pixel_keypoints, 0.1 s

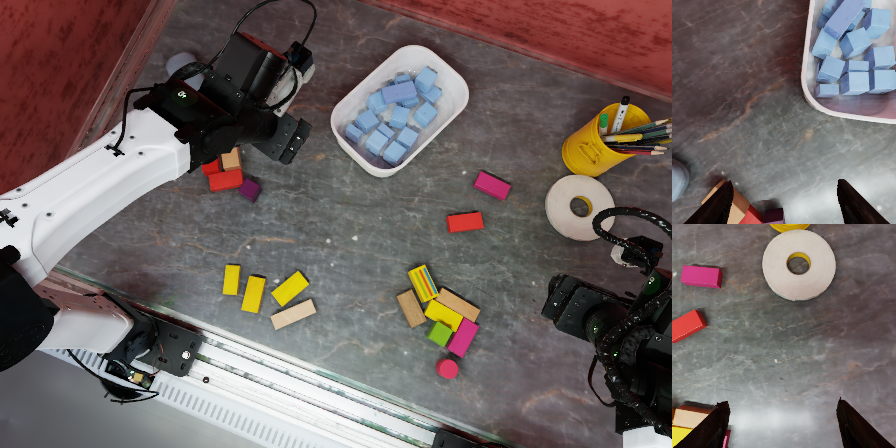R 355 101 642, 18 -27 95, 93 36 -8, 73. L -80 -157 693, 30 -20 93, 79 60 -12, 70. Camera 786, 1 -22 -97

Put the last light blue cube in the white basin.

done
